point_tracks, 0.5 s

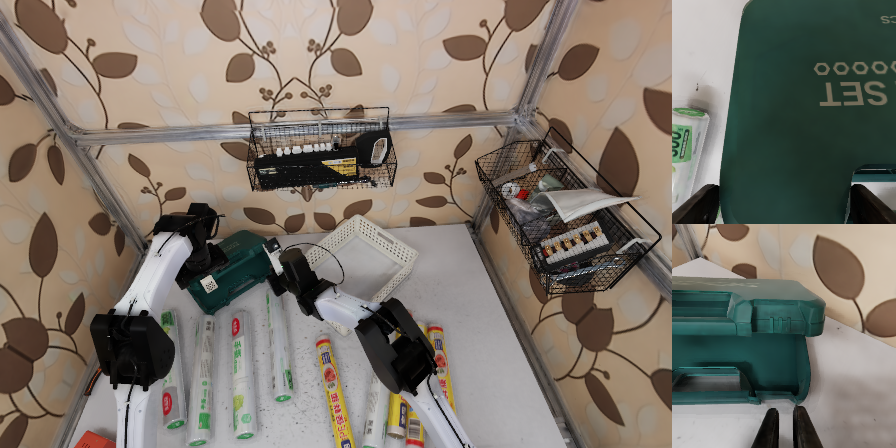R -175 124 966, -57 -19 80, 76 -48 43, 12. L -356 137 910, -20 51 83, 76 -45 46, 84. Camera 869, -2 -70 -72
0: (294.4, 281.2, 0.870)
1: (269.7, 270.6, 0.959)
2: (279.2, 264.5, 0.973)
10: (196.7, 255.5, 0.810)
11: (220.8, 265.2, 0.934)
12: (184.1, 285.5, 0.886)

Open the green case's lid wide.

0: (289.1, 275.7, 0.881)
1: (265.1, 265.7, 0.970)
2: (274.6, 259.7, 0.984)
10: (196.9, 255.6, 0.811)
11: (219.2, 266.1, 0.932)
12: (188.2, 284.0, 0.892)
